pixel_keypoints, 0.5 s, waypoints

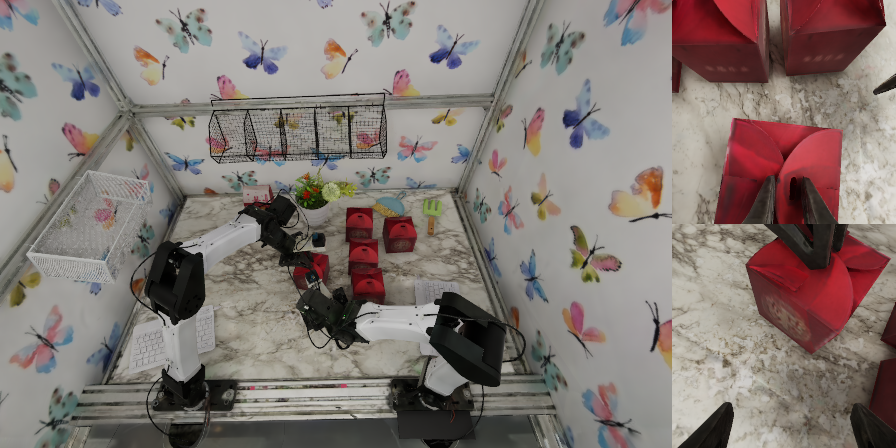R -44 225 857, -27 -3 96, 89 -40 24, 84. L -84 116 910, 58 56 59, -9 77 -64, 21. Camera 893, -3 -63 -78

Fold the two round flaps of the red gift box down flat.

R495637500469629501500606499 L445526506473563510473550503
